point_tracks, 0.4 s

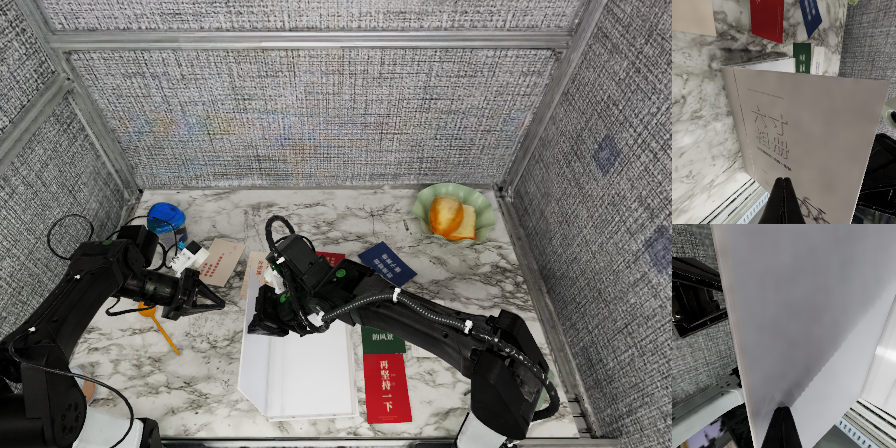R -152 192 721, -74 49 47, 67 46 58, 0. L -235 159 778, 80 34 48, 59 -50 -63, 0. Camera 888, 0 -64 -77
0: (298.7, 302.4, 0.665)
1: (249.3, 326.5, 0.715)
2: (258.0, 329.8, 0.727)
10: (155.9, 288.2, 0.720)
11: (220.0, 302.2, 0.772)
12: (215.9, 305.9, 0.785)

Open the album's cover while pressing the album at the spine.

0: (280.9, 299.5, 0.665)
1: (232.5, 320.3, 0.719)
2: (241.2, 323.8, 0.730)
10: (147.4, 290.0, 0.725)
11: (212.4, 303.7, 0.771)
12: (208.9, 308.0, 0.783)
